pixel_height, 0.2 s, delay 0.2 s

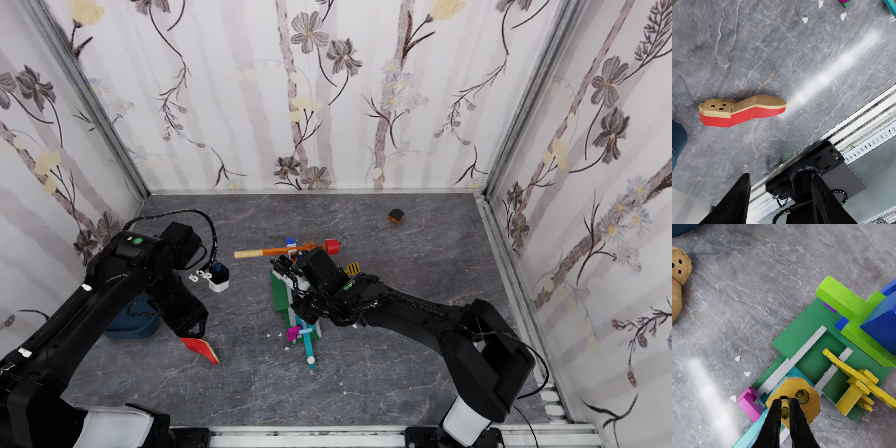R -91 773 412, -53 77 36, 55 -1 83, 5. L -300 717 320, 8 99 -9, 76 -12 -64, 42. Camera 903, 0 77 64, 100 0 0

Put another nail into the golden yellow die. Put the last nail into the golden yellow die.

R299299130500500500495 L186329180506544517501
